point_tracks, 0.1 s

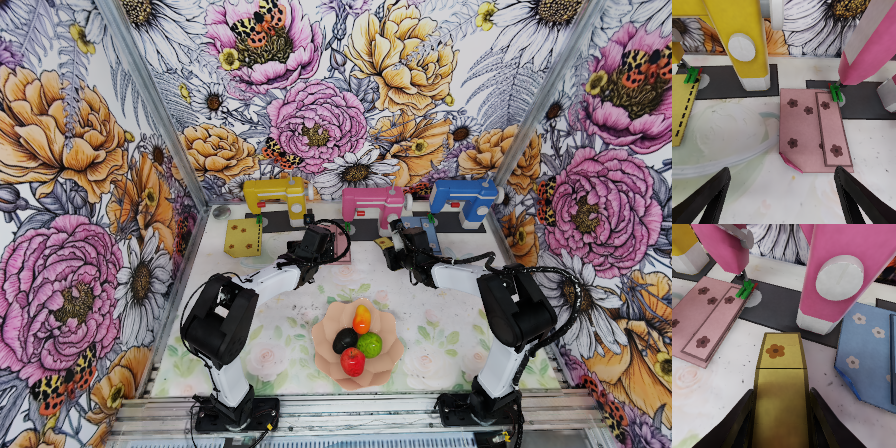R 183 86 1013, -27 -14 95, 94 -26 23, 49. L -75 69 976, -1 -20 98, 100 -3 0, 93. Camera 912, 0 -65 -76
0: (409.7, 259.2, 0.899)
1: (382.1, 253.0, 1.005)
2: (400.8, 247.2, 1.021)
10: (309.5, 257.3, 0.858)
11: (330.2, 245.2, 0.976)
12: (294.7, 246.4, 0.976)

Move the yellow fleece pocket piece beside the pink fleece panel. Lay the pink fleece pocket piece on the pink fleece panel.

0: (395.7, 256.5, 0.904)
1: (370.7, 249.5, 1.011)
2: (388.0, 244.5, 1.025)
10: (309.5, 258.9, 0.861)
11: (330.1, 247.9, 0.980)
12: (294.4, 249.0, 0.979)
